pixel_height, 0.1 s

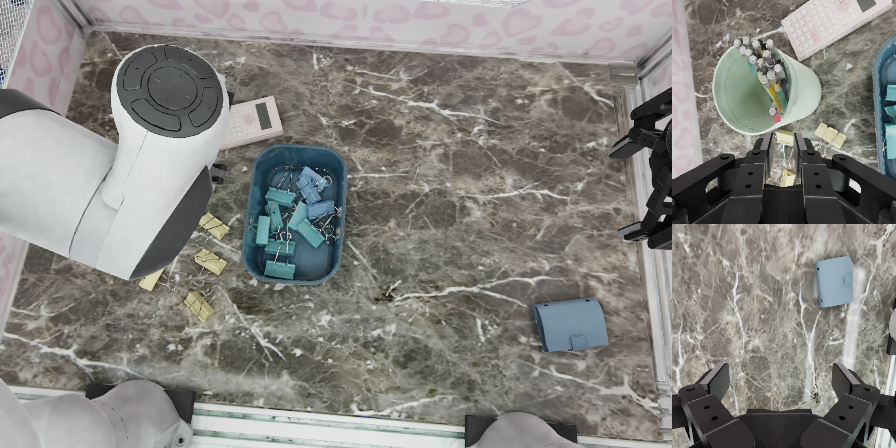R 316 442 163, -1 100 1, -6 1 -100, 85. L -226 558 239, -35 91 21, 91 38 -17, 18. Camera 754, 0 96 28, 100 0 0

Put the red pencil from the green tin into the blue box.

L172172192512479500499
